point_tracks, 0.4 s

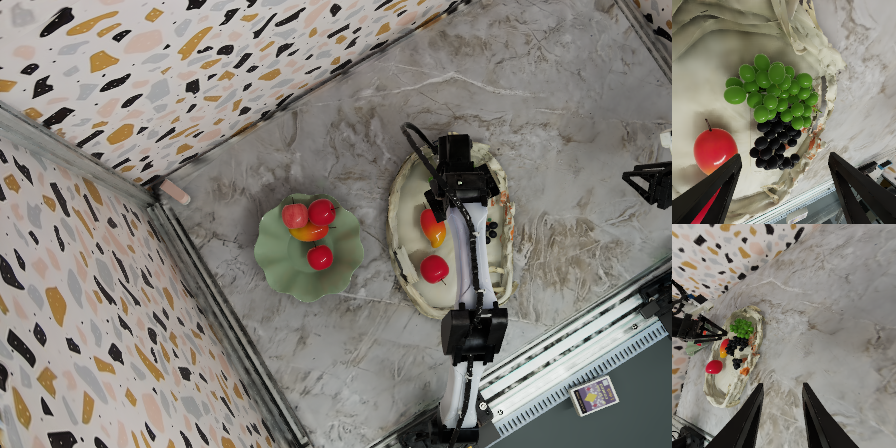R 589 -99 1283, -64 -33 69, 77 -33 55, 38. L 268 -61 1355, 29 0 96, 86 -43 -26, 88. Camera 1430, 0 -13 -99
0: (697.6, 191.9, 1.200)
1: (627.5, 177.8, 1.267)
2: (642.7, 169.3, 1.299)
10: (458.4, 191.9, 1.240)
11: (488.8, 183.1, 1.341)
12: (441.5, 206.1, 1.369)

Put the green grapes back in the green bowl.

0: (697.7, 191.8, 1.200)
1: (627.5, 177.9, 1.267)
2: (642.7, 169.3, 1.299)
10: (460.9, 189.0, 1.235)
11: (476.5, 167.8, 1.343)
12: (442.2, 204.0, 1.362)
